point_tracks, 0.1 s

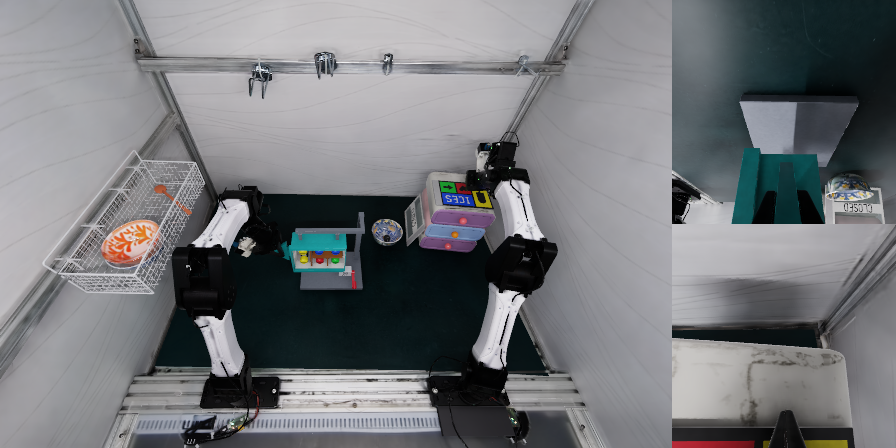R 483 -150 944, 15 -12 98, 99 0 -15, 0. L -177 90 863, 41 59 69, -1 -76 66, 10. Camera 865, 1 -64 -76
0: (488.4, 179.7, 0.826)
1: (471.6, 181.0, 0.945)
2: (477.7, 180.9, 0.942)
10: (257.4, 230.5, 0.780)
11: (281.0, 248.4, 0.873)
12: (279.8, 256.1, 0.853)

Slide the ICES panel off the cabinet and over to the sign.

0: (483.5, 179.3, 0.834)
1: (466.3, 181.2, 0.953)
2: (472.3, 181.0, 0.951)
10: (257.4, 230.4, 0.780)
11: (280.8, 249.7, 0.870)
12: (280.0, 254.8, 0.857)
